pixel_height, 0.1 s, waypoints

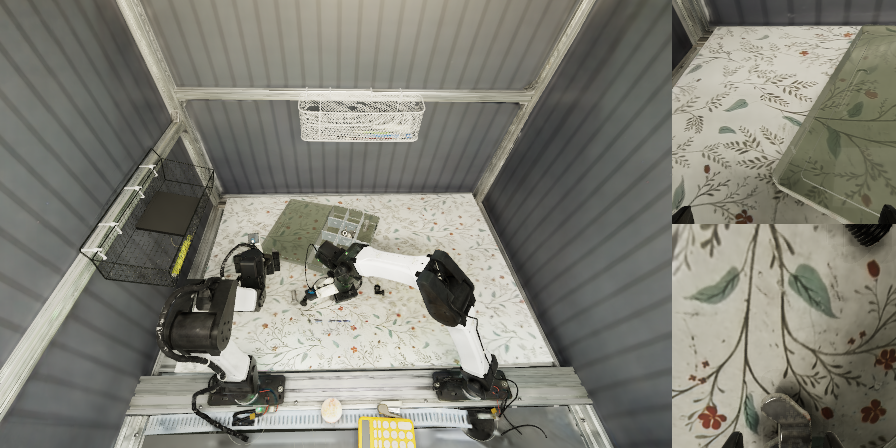R 8 848 396, -17 99 4, -36 -10 93, 40. L -265 797 523, -20 42 89, 98 9 18, 94. Camera 877, 0 77 64, 100 0 0

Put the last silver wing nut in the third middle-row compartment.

R337295017502502499501 L258253081500500500500
